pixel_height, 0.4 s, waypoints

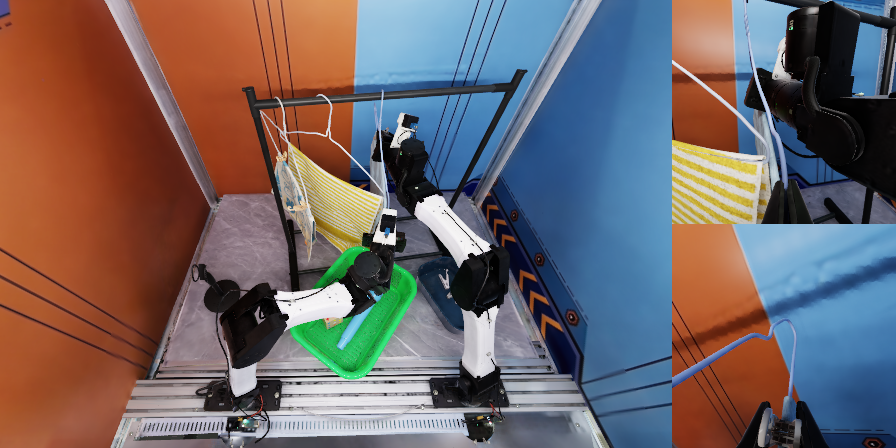R 137 456 727, -23 -11 97, 91 33 25, 19. L 129 520 472, 20 -28 94, 98 -1 -21, 4. Camera 877, 0 77 64, 100 0 0

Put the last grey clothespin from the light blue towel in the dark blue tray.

R389135428497495512487 L388214356500500500496
